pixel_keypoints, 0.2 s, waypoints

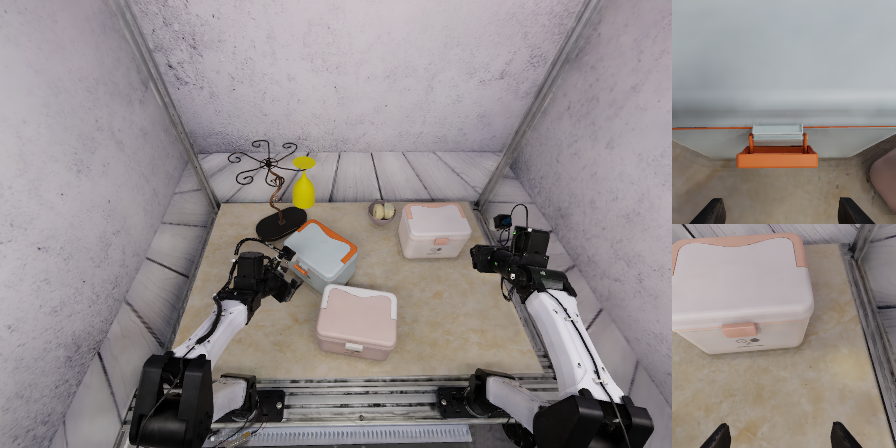R 416 79 796, 3 -15 99, 100 5 -3, 58. L -135 161 867, 49 -6 87, 78 48 -40, 61. Camera 900, 1 -65 -76

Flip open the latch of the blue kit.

R671561501631541501662543501 L435590534473582524452560527
